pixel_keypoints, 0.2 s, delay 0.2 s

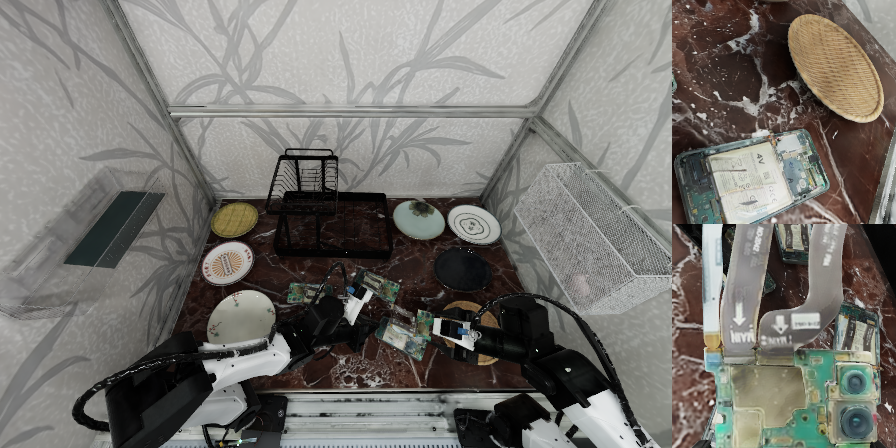R 230 244 608, -72 5 69, 25 -91 33, 59. L 100 261 671, 86 8 50, 48 16 -86, 0. Camera 795, 0 -64 -77

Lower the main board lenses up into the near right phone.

R652675541604696549611655568 L515665550548651576543643567
